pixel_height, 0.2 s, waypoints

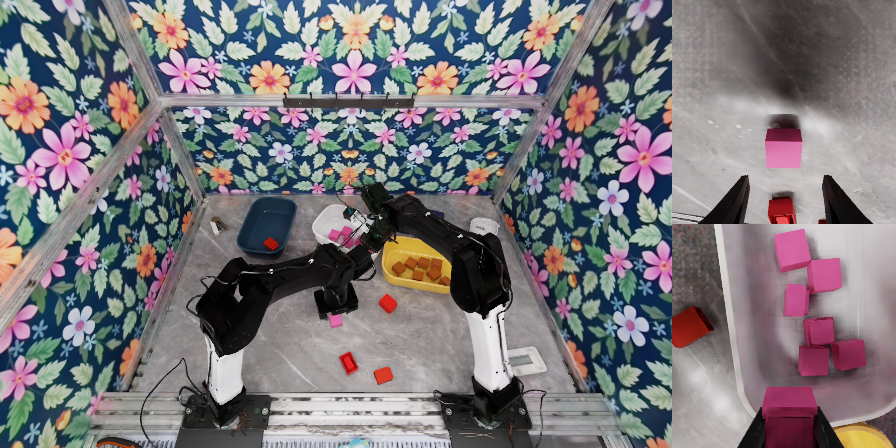R 104 775 591, -20 94 29, 58 -13 80, 31. L 1 813 379, 1 100 -1, 96 -1 29, 56. Camera 875, 0 76 65, 100 0 0

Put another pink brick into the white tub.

R366239090506501500469 L336312067502501500499
